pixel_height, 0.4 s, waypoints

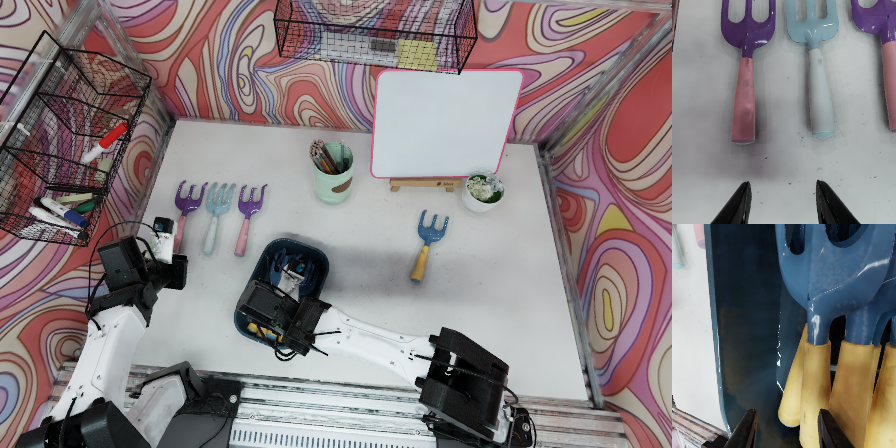R -140 785 159, -44 85 29, 82 51 -26, 38. L -351 768 271, -1 78 63, 99 9 -10, 43. Camera 857, 2 90 43, 100 -2 0

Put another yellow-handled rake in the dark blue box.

R277306105495497489501 L176258089500500500501
